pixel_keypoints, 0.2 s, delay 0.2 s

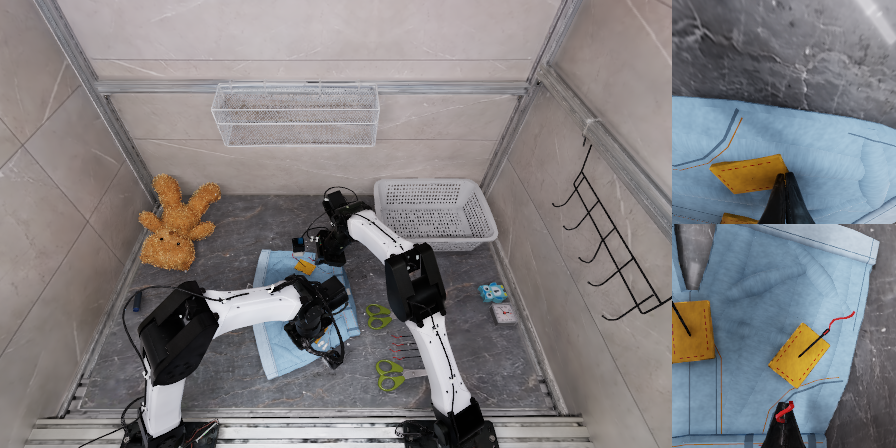R -50 110 986, -48 56 67, -18 -81 55, 0. L -69 288 879, -4 57 82, -78 50 -38, 0. Camera 883, 1 -65 -76

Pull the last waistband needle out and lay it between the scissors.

R506526493487561498486556493 L473647519470672517477665517
